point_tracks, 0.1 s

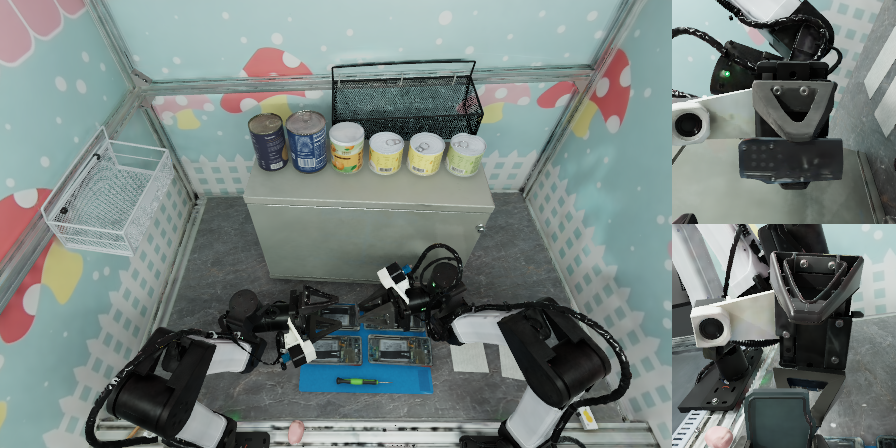R 58 191 761, -97 20 -12, -21 -56 80, 26. L -5 191 763, 100 -9 -2, 9 80 60, 77. Camera 908, -3 -62 -78
0: (415.7, 300.5, 0.776)
1: (365.9, 321.3, 0.743)
2: (360.1, 304.9, 0.779)
10: (278.6, 317.4, 0.766)
11: (335.8, 326.5, 0.792)
12: (331.7, 297.4, 0.734)

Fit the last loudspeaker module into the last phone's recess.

0: (415.7, 300.5, 0.775)
1: (365.7, 320.6, 0.744)
2: (360.3, 305.6, 0.778)
10: (287.4, 316.9, 0.767)
11: (344.3, 326.4, 0.792)
12: (340.6, 296.4, 0.736)
